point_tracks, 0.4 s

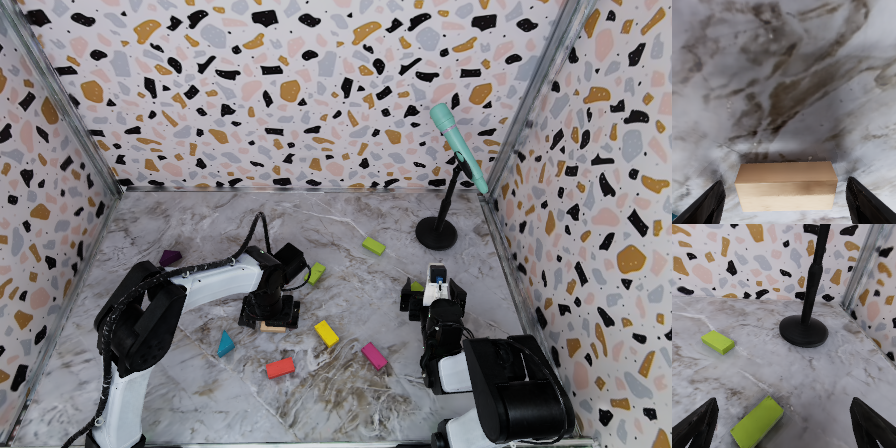R 218 138 921, 9 -58 81, 99 2 -10, 94. L -150 239 940, -3 65 76, 100 5 -1, 83. Camera 897, 3 -64 -77
0: (435.3, 324.0, 0.824)
1: (404.9, 282.6, 0.927)
2: (454.9, 284.5, 0.915)
10: (267.4, 299.4, 0.849)
11: (294.4, 325.9, 0.940)
12: (250.9, 323.6, 0.941)

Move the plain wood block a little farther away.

10: (267.7, 299.1, 0.849)
11: (294.1, 325.4, 0.941)
12: (252.1, 323.2, 0.942)
